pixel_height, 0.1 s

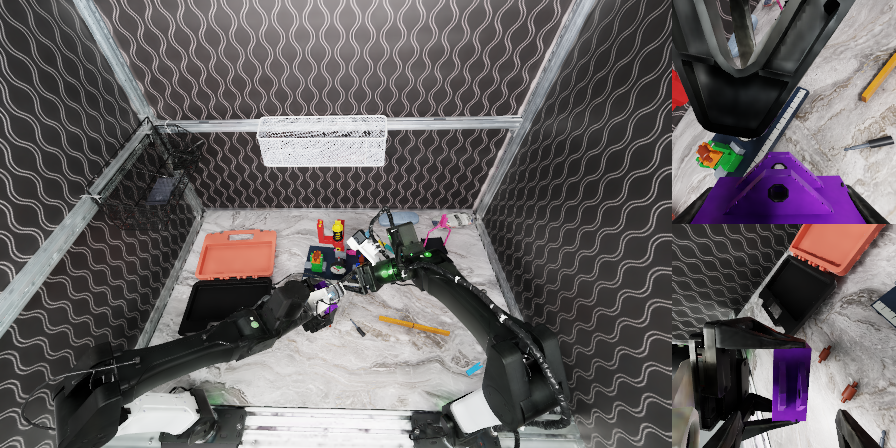R 11 648 371, -88 48 4, 38 66 65, 60. L -46 699 355, 53 56 63, 46 43 -77, 79. Camera 870, -2 75 66, 100 3 0

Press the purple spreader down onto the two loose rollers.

R347282223501499500501 L327288196509499493459
